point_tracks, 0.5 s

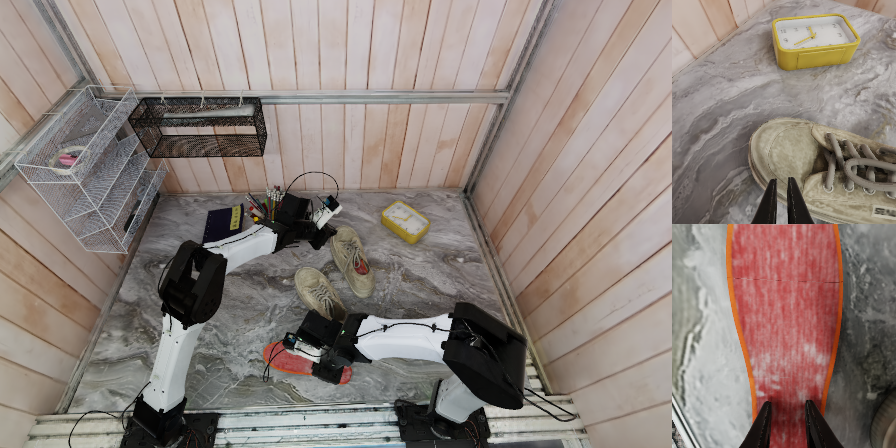R -31 347 817, -27 55 79, 29 -74 61, 26. L -11 22 1004, 67 4 74, 56 63 -54, 9. Camera 869, 0 -64 -76
0: (336.3, 352.7, 0.722)
1: (320.3, 374.0, 0.803)
2: (326.1, 355.5, 0.831)
10: (302.9, 230.1, 0.915)
11: (335.0, 234.4, 0.996)
12: (329.6, 228.2, 1.012)

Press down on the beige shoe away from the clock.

0: (343.6, 330.9, 0.655)
1: (326.1, 353.7, 0.740)
2: (333.5, 337.9, 0.764)
10: (302.9, 230.1, 0.915)
11: (335.0, 234.3, 0.996)
12: (329.7, 228.1, 1.012)
